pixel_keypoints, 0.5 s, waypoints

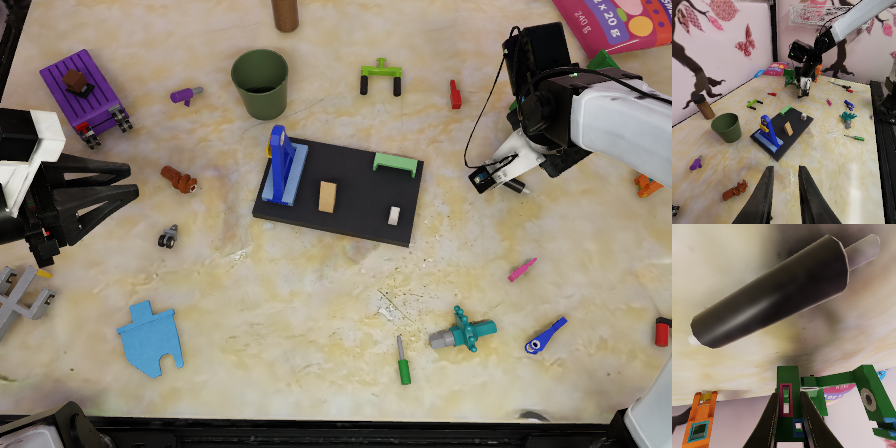R 304 -118 779, 38 -2 93, -53 -83 20, 20. L -213 -39 540, 86 -28 43, 45 81 -36, 22. Camera 712, -1 -41 -91

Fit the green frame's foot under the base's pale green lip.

R720333463726357471717340465 L148491501290464502278418499
